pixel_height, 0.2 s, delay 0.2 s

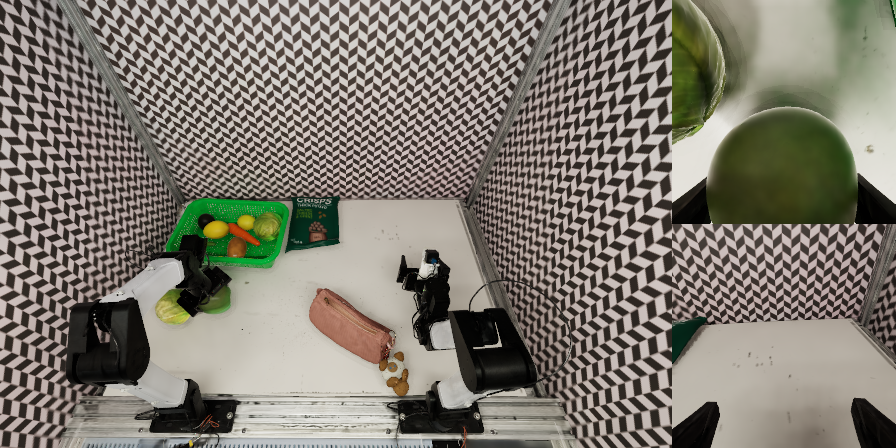R 238 765 488, 5 16 99, 100 2 -5, 93. L -381 832 407, -1 99 13, 61 -10 79, 93. Camera 890, -1 77 64, 100 1 0

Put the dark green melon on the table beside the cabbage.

R420260125 L211296067503500500501
